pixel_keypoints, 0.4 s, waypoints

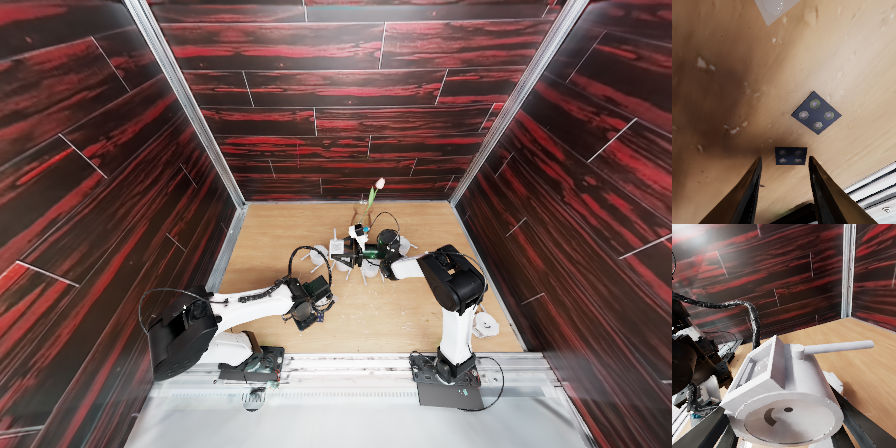R 5 96 738, -100 -3 5, 6 -58 81, 72. L -113 336 724, -1 61 79, 57 66 -50, 48. Camera 795, -1 -63 -78

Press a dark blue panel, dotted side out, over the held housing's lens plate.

R534541500501547524502532478 L464628491474657485463628495
